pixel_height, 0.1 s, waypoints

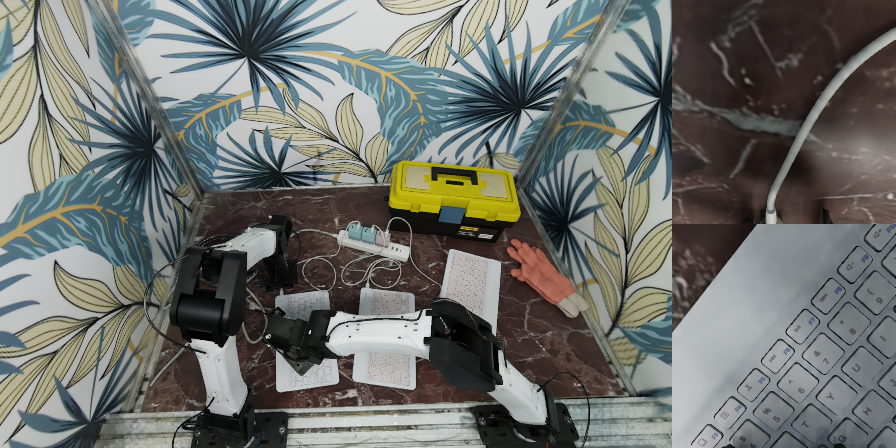R -104 810 252, -22 95 22, 68 -1 73, 40. L -176 817 425, 0 100 -1, 99 0 14, 30. Camera 832, -3 78 63, 100 3 0

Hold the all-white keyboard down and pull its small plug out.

R306350020500499499499 L283290013499501501499
